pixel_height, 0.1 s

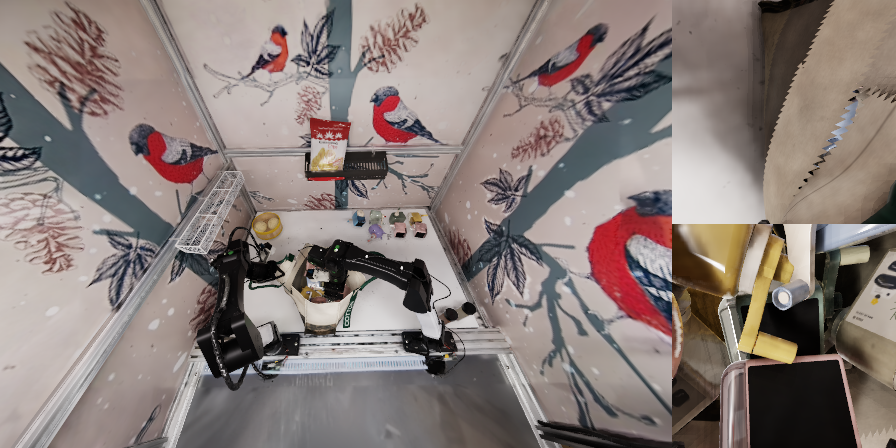R 1 738 293, -1 100 -5, 19 5 98, 88. L -227 710 336, 53 81 26, 84 -54 -4, 10. Camera 884, 0 76 65, 100 0 0

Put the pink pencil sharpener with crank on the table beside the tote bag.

R337290123498501495501 L281274174500500500495
